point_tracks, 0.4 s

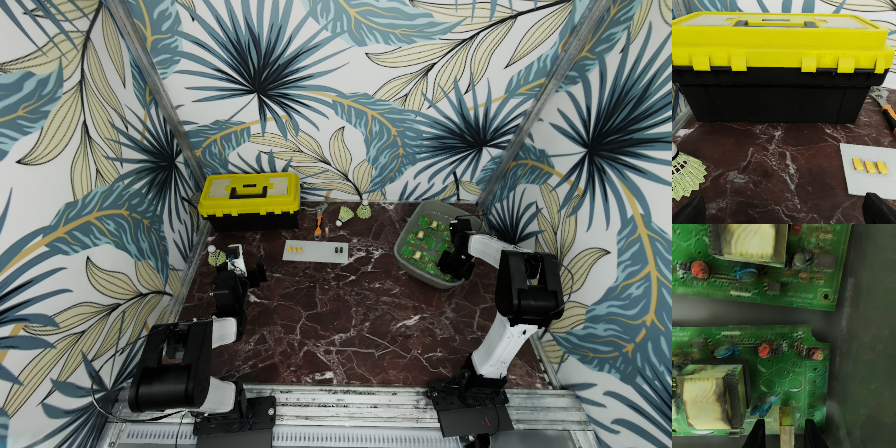R 392 174 971, 8 52 85, 86 40 -32, 24. L -281 113 876, -6 -59 81, 100 -7 3, 91. Camera 887, 1 -63 -78
0: (459.2, 260.1, 0.869)
1: (442.8, 271.4, 0.978)
2: (455.2, 277.1, 0.964)
10: (237.6, 289.9, 0.779)
11: (263.9, 258.8, 0.877)
12: (228.2, 261.3, 0.874)

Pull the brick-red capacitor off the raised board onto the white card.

0: (460.2, 259.8, 0.861)
1: (447.0, 272.1, 0.968)
2: (452.7, 274.7, 0.962)
10: (245.0, 291.2, 0.772)
11: (270.8, 260.3, 0.870)
12: (239.9, 269.8, 0.885)
